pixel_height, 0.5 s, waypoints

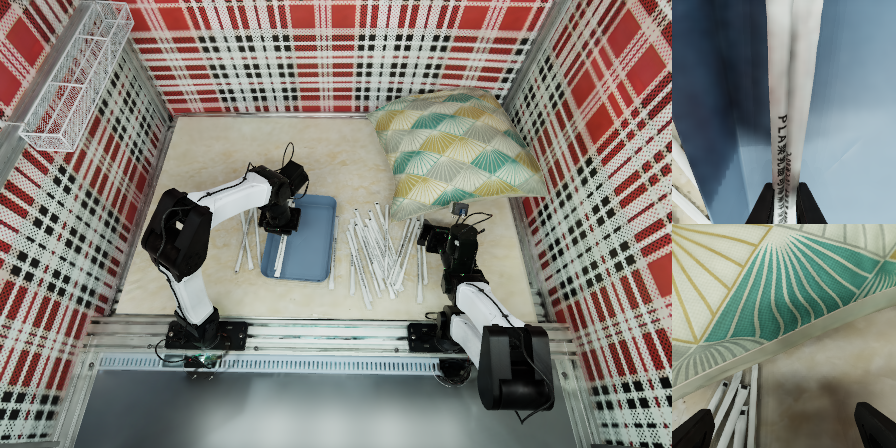R 284 870 468, 5 48 88, 99 9 -11, 87. L -151 898 465, 0 100 2, 99 0 -13, 13. Camera 944, -1 88 48, 100 1 0

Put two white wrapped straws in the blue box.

R442226074 L285237024497500501498
